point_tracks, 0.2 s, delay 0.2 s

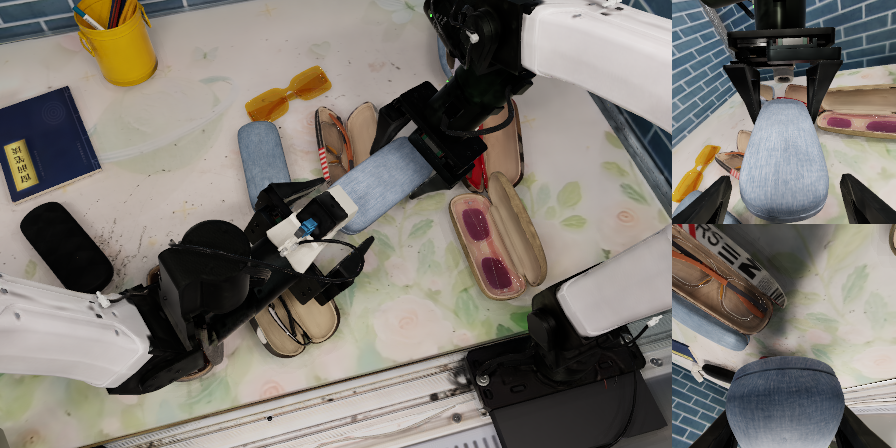R 74 -66 689, -49 50 72, 65 76 -8, 62. L 3 -9 644, 68 -52 52, 64 77 -7, 78. Camera 694, -1 -51 -86
0: (464.8, 102.7, 0.604)
1: (376.4, 142.7, 0.693)
2: (421.8, 194.4, 0.686)
10: (257.2, 277.6, 0.581)
11: (367.2, 250.1, 0.640)
12: (310.6, 182.2, 0.647)

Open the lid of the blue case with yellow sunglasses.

0: (464.9, 102.7, 0.604)
1: (381.2, 148.0, 0.692)
2: (417.3, 189.0, 0.687)
10: (256.6, 276.9, 0.585)
11: (365.9, 250.0, 0.644)
12: (309.6, 182.2, 0.651)
